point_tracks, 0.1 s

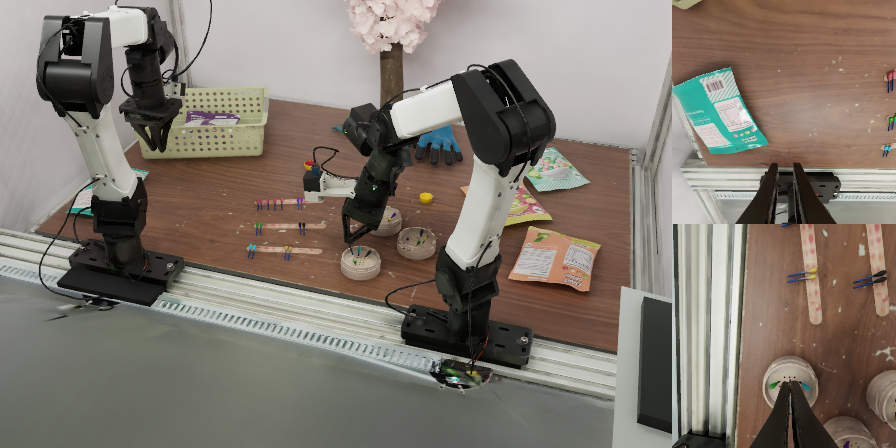R 25 22 1328, -35 75 56, 21 -52 83, 5. L -345 -154 1462, 2 81 59, 95 17 -26, 15. Camera 828, 0 -83 -56
0: (375.8, 182.8, 1.261)
1: (348.7, 240.1, 1.318)
2: (351.4, 232.6, 1.338)
10: (147.4, 88.0, 1.391)
11: (165.5, 145.9, 1.458)
12: (149.6, 143.3, 1.467)

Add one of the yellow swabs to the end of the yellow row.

0: (369.7, 170.6, 1.251)
1: (343.8, 228.1, 1.311)
2: (346.7, 221.7, 1.328)
10: (147.5, 87.9, 1.391)
11: (165.9, 145.9, 1.458)
12: (149.4, 143.2, 1.467)
